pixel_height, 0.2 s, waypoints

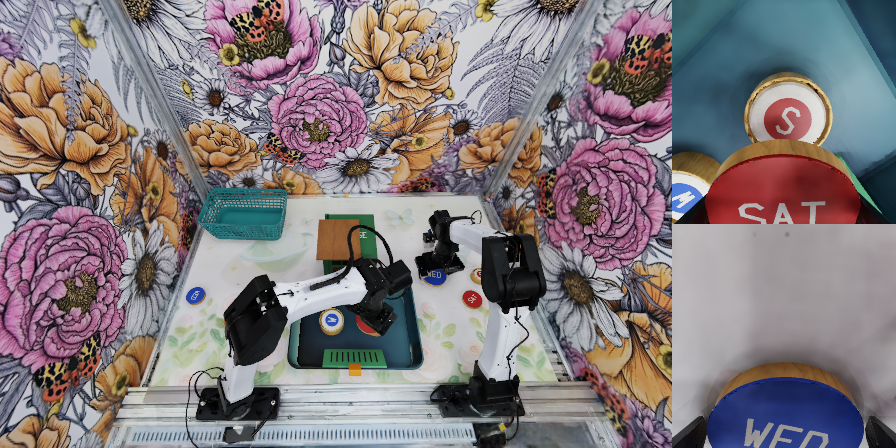R 315 870 504, 0 100 -1, 99 0 16, 93. L 82 791 320, 8 100 5, 76 -3 -65, 79. Camera 886, -1 77 64, 100 2 0

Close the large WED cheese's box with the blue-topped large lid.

R435274016500500500498 L370319092499500500489
